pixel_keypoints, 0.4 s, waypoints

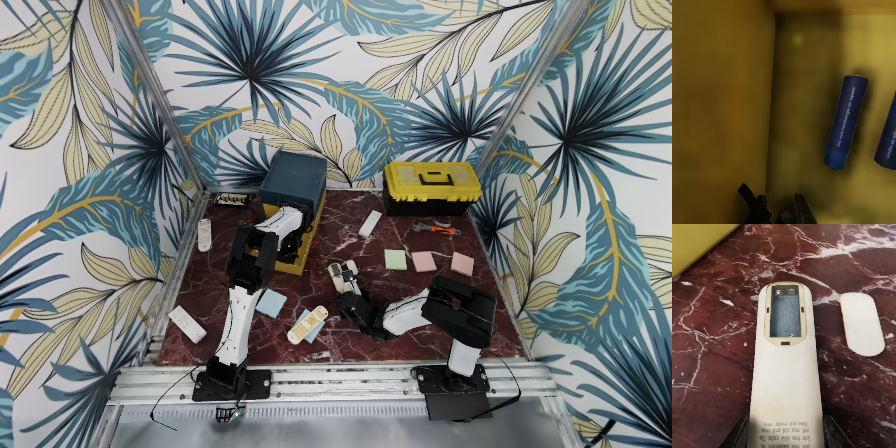R 31 229 938, -31 -24 92, 93 -27 24, 43. L -189 142 983, -35 71 62, 10 -63 77, 17. Camera 901, 5 -60 -80

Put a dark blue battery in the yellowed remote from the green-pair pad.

R523631500507603506512600494 L455525499448552504445566496
